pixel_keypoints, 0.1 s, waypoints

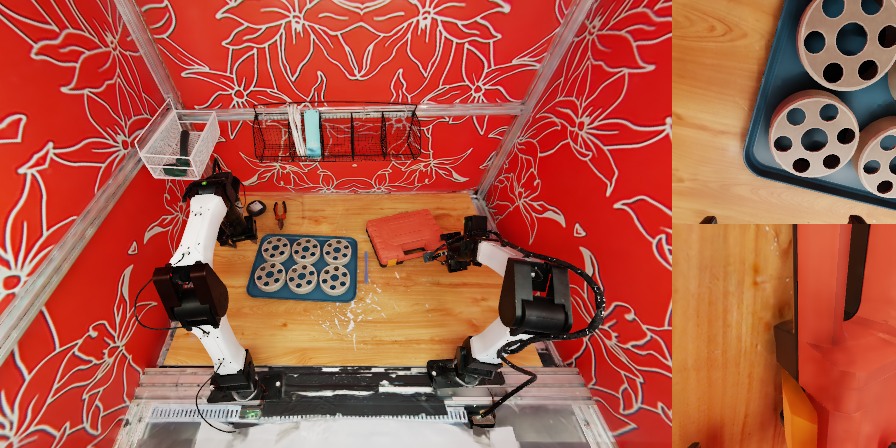R 385 101 955, -9 14 99, -18 -98 12, 83. L -281 57 832, 2 55 84, 97 -21 11, 60. Camera 865, -2 -64 -77

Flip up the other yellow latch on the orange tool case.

R627540503612566502604518502 L396495500423523500394533499
